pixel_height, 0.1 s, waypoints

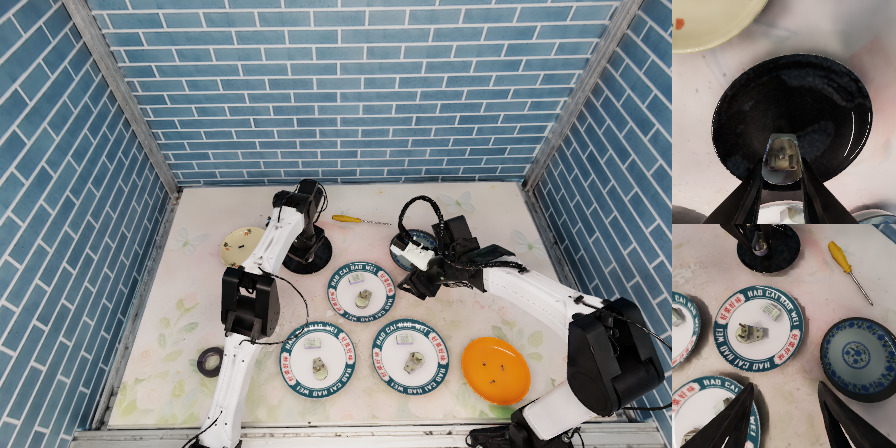R 165 790 455, -50 81 32, 56 1 83, 63. L -92 860 565, 2 99 11, 53 -11 84, 36. Camera 899, -1 79 62, 100 1 0

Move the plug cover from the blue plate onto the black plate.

R409276109500501501499 L307254034500500500495
